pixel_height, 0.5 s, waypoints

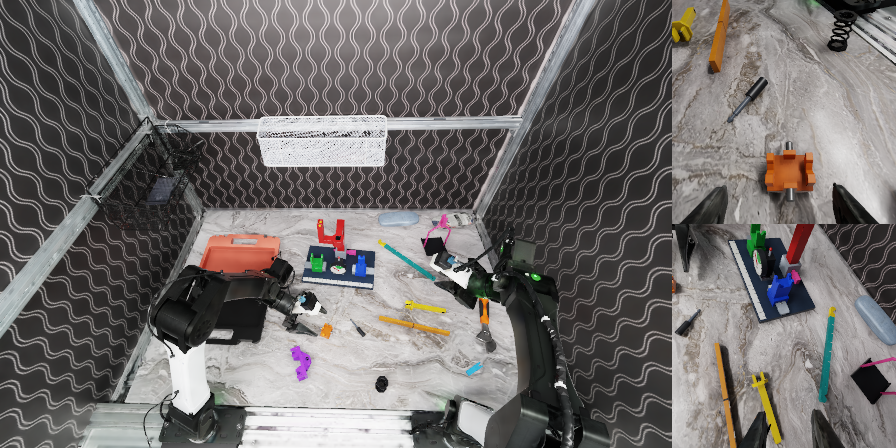R 252 646 373, -53 66 53, 49 -27 83, 29. L -76 830 340, 81 50 -30, -36 2 -93, 70. Camera 870, -2 75 66, 100 3 0

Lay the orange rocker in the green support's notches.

R442279224500500500499 L321327022500500502499
